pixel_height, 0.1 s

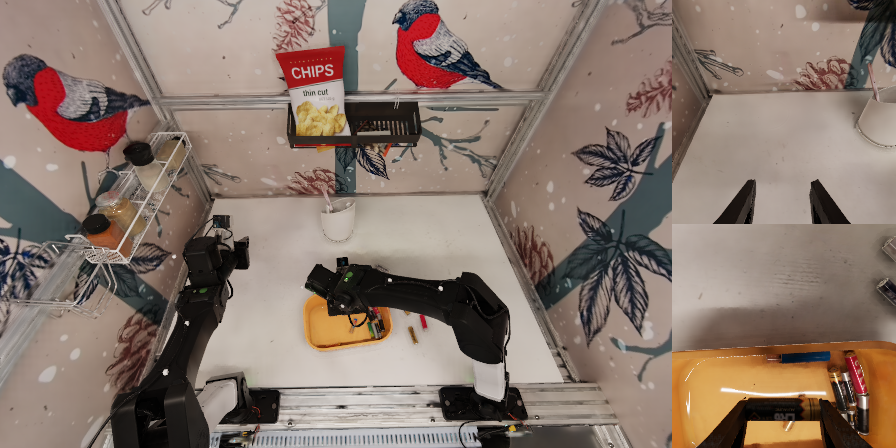R 23 781 349, 2 94 34, 99 -6 9, 49. L -274 644 472, 5 39 92, 100 -1 -5, 37. Camera 858, -1 77 63, 100 1 0

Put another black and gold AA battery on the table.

R345298101505501506489 L239240214500500500501
